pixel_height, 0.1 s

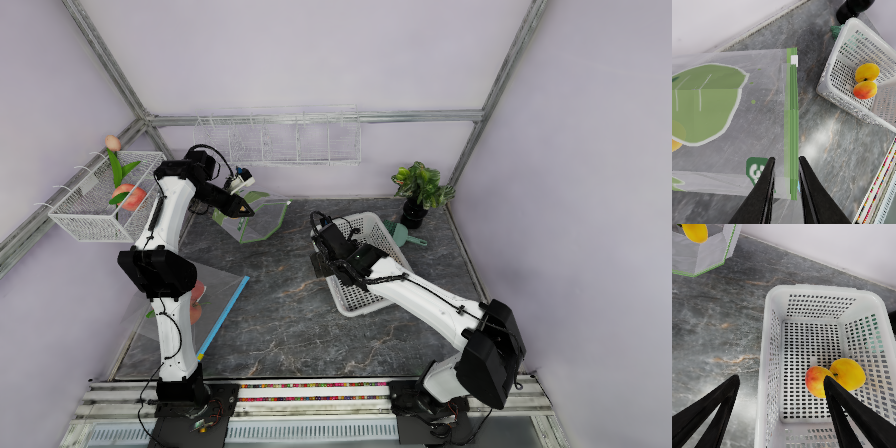R -10 607 381, -18 76 63, 94 -6 34, 90. L -288 579 530, 53 82 23, 69 -26 -67, 21. Camera 791, 0 77 64, 100 0 0

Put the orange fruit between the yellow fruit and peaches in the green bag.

R359269170489515490501 L248212214501500500495
